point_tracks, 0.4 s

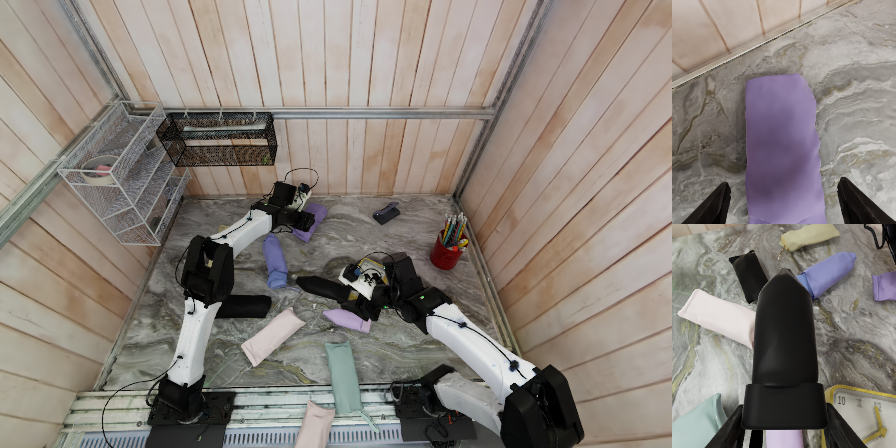R 35 194 782, -75 16 64, 37 -71 60, 52. L -119 -24 1059, 32 2 95, 88 38 -30, 79. Camera 880, 0 -64 -77
0: (388.0, 296.7, 0.705)
1: (344.3, 308.6, 0.760)
2: (353.4, 285.5, 0.804)
10: (287.1, 215.9, 0.946)
11: (314.8, 222.5, 1.044)
12: (291.6, 212.4, 1.075)

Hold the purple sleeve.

0: (388.0, 296.7, 0.705)
1: (347.0, 301.8, 0.773)
2: (350.9, 291.9, 0.791)
10: (290.8, 219.9, 0.977)
11: (317.0, 225.8, 1.077)
12: (293.9, 216.3, 1.106)
